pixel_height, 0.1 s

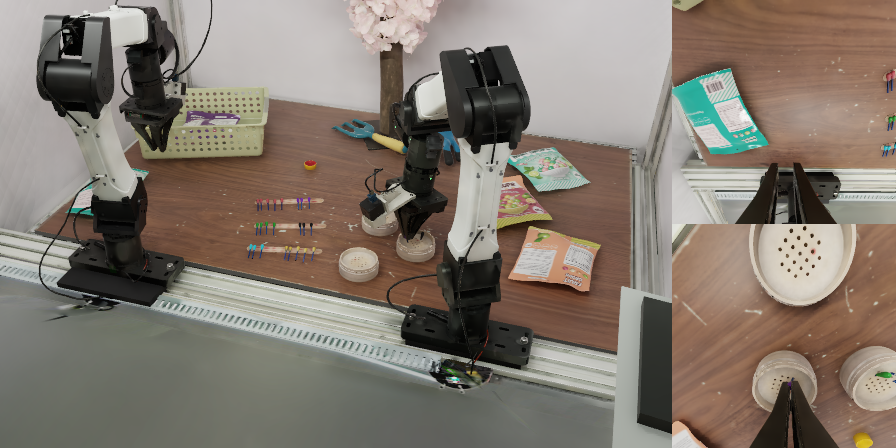R 129 780 1134, -11 99 -5, -56 -3 83, 5. L -347 686 1300, 1 100 4, 95 0 -32, 15. Camera 828, 0 56 83, 100 0 0

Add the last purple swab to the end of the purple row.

R408226064500499503498 L158144141500500500501
